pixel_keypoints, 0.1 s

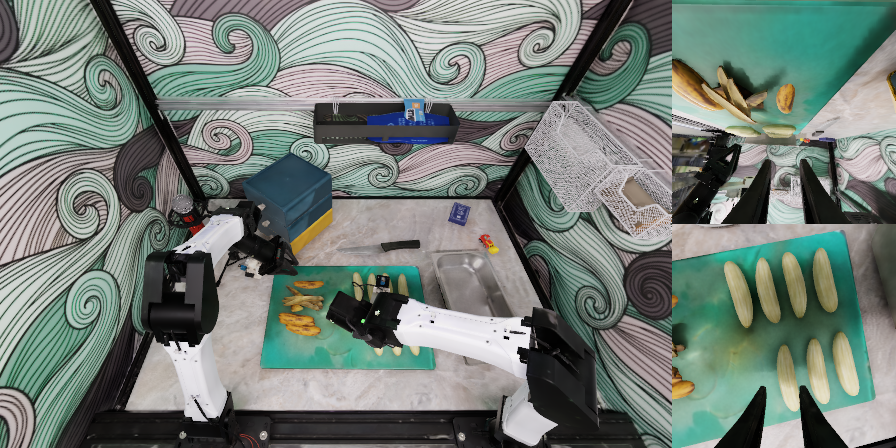R 102 250 725, 13 26 96, 97 14 -17, 35. L -118 121 811, 68 49 55, -1 -74 68, 28. Camera 799, 0 -65 -76

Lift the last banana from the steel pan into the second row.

R555650474551644476569655466 L421533480458550486456576479
